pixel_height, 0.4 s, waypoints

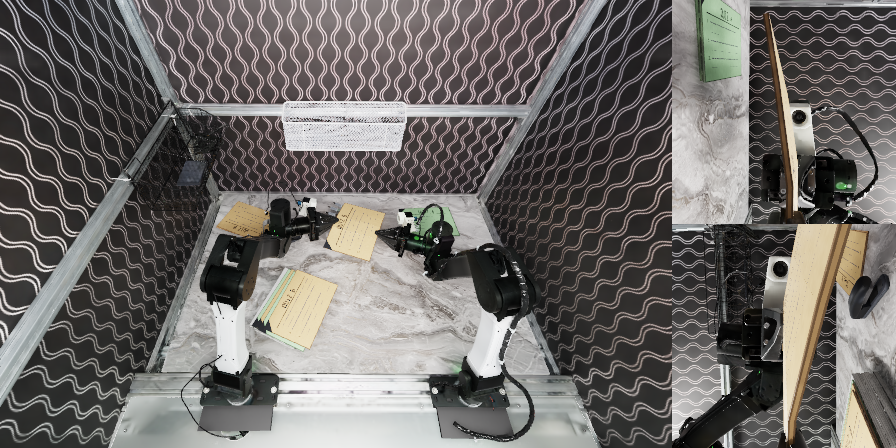R 140 706 527, -94 1 34, 0 100 -3, 2. L -1 706 579, 96 9 28, 8 -100 4, 3. Camera 879, 0 78 63, 100 0 0

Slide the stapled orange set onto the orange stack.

R379233174502500499534 L335221174500500500497
